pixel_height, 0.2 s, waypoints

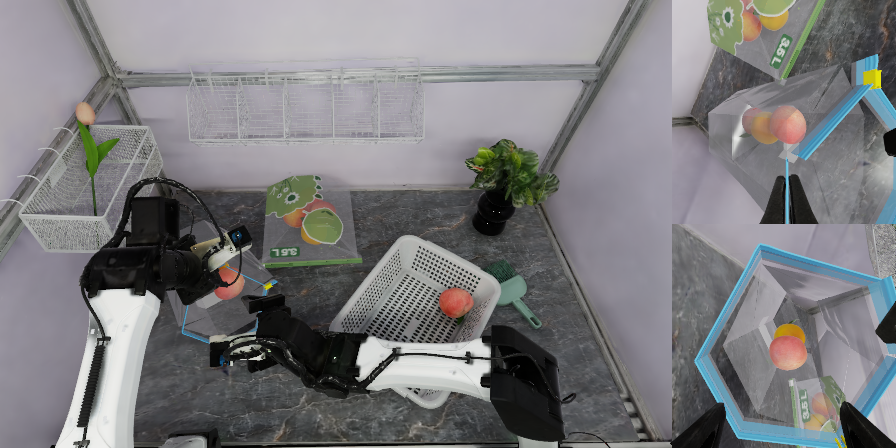R -168 681 331, -70 41 58, 6 -78 62, 84. L -233 606 397, 13 83 54, 50 42 -76, 1. Camera 872, 0 77 64, 100 0 0

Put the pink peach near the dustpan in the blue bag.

R291318210488523491501 L210267270503500502499
